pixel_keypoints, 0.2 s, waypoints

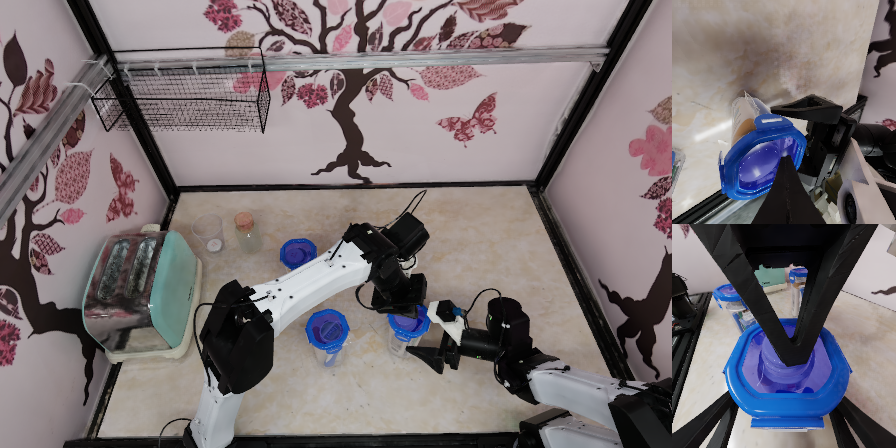R 172 226 817, -87 -5 50, 39 -70 60, 83. L 157 180 784, 48 64 60, 84 -16 -51, 0. Camera 882, -2 -64 -77

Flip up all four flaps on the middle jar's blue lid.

R640675499575687503587628497 L553590507578638509569638508
